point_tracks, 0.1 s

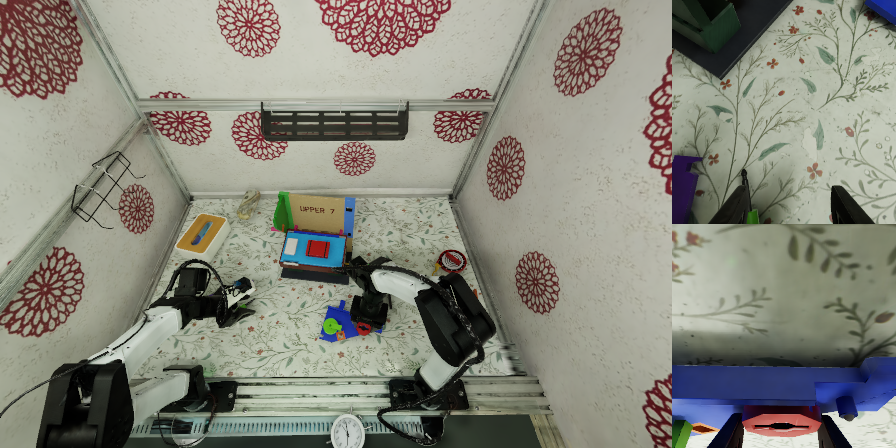R 85 306 850, -11 79 60, 96 24 -14, 42. L -264 242 846, 61 18 77, 46 71 -53, 48. Camera 879, 0 -64 -77
0: (371.7, 300.9, 0.777)
1: (354.4, 322.9, 0.854)
2: (374.4, 328.7, 0.846)
10: (209.4, 306.7, 0.754)
11: (251.1, 315.0, 0.828)
12: (244.5, 295.3, 0.864)

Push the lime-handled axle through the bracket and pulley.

0: (372.3, 302.9, 0.786)
1: (363.6, 327.0, 0.859)
2: (370.1, 328.7, 0.856)
10: (201.8, 311.4, 0.757)
11: (243.3, 319.0, 0.835)
12: (235.5, 300.6, 0.872)
